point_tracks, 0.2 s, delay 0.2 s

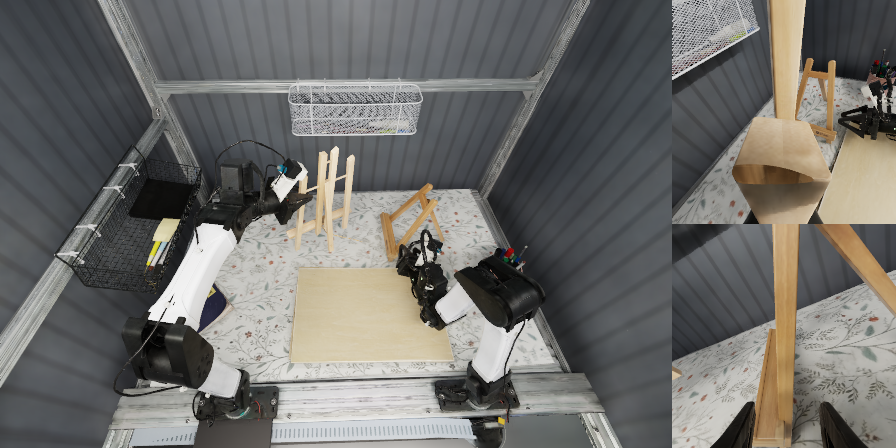R 234 84 938, -10 -65 75, 91 24 33, 45. L -76 -71 736, 77 -19 61, 51 75 -41, 11. Camera 876, -1 -64 -77
0: (420.5, 279.6, 0.847)
1: (400.2, 247.9, 0.927)
2: (416.9, 252.2, 0.948)
10: (262.2, 203.2, 0.663)
11: (309.0, 200.4, 0.730)
12: (303.2, 191.8, 0.743)

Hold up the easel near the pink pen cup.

0: (416.4, 271.9, 0.871)
1: (396.6, 241.5, 0.950)
2: (413.2, 245.6, 0.971)
10: (262.2, 203.2, 0.664)
11: (308.0, 199.0, 0.732)
12: (304.2, 193.2, 0.741)
